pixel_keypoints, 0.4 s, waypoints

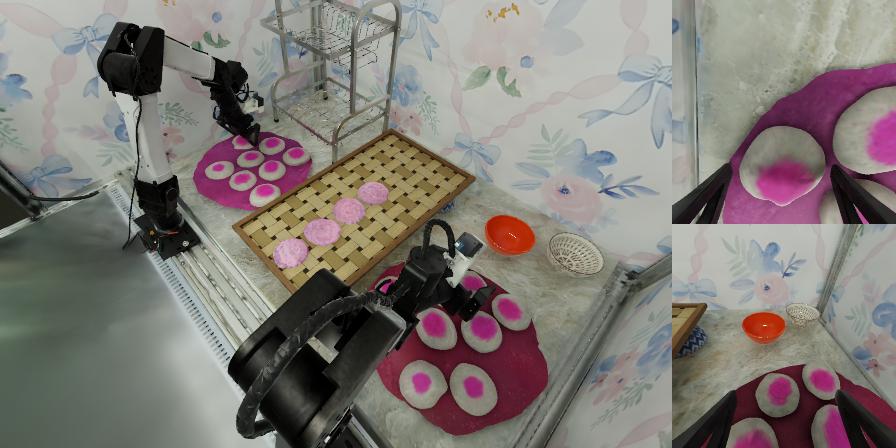R 264 96 624, 85 -19 50, 50 61 -62, 93. L -302 -288 1051, 11 48 87, 80 48 -36, 93. Camera 672, 0 -62 -79

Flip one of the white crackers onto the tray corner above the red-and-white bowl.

L395330502422383503398362501
